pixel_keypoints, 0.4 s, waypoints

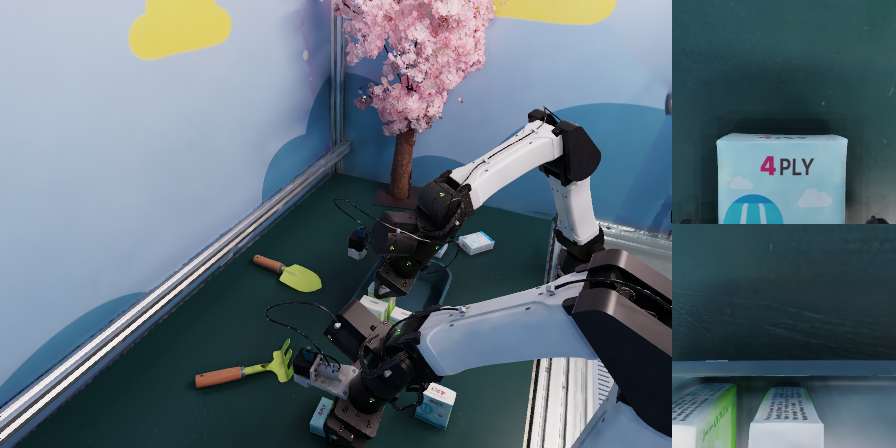R 92 136 845, -39 63 68, 46 -51 73, 19. L 9 309 660, -38 68 62, 36 -51 78, 75. Camera 651, 0 -83 -56

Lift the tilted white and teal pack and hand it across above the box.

R575552500543609503548594497 L540748505517761503498835510
